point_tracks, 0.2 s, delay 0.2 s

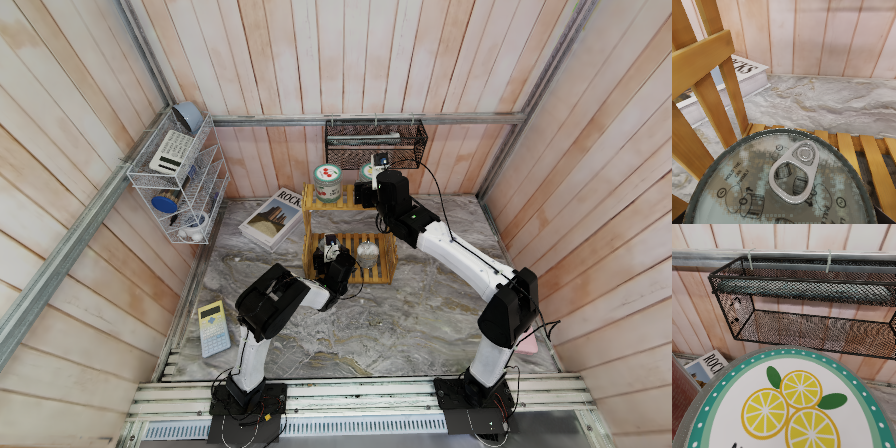R 107 -125 818, -17 -56 81, 98 -15 10, 83. L -23 87 978, -15 -56 81, 99 -12 11, 73. Camera 890, -1 -63 -78
0: (385.2, 201.8, 0.720)
1: (355.4, 183.9, 0.813)
2: (389.4, 179.2, 0.823)
10: (334.5, 272.9, 0.881)
11: (342.5, 247.1, 0.983)
12: (316.2, 250.4, 0.973)

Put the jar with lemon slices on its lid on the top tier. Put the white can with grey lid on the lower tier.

0: (384.9, 204.3, 0.726)
1: (361.8, 185.4, 0.821)
2: (382.7, 182.5, 0.827)
10: (334.4, 274.4, 0.888)
11: (338.3, 249.1, 0.989)
12: (320.5, 251.4, 0.982)
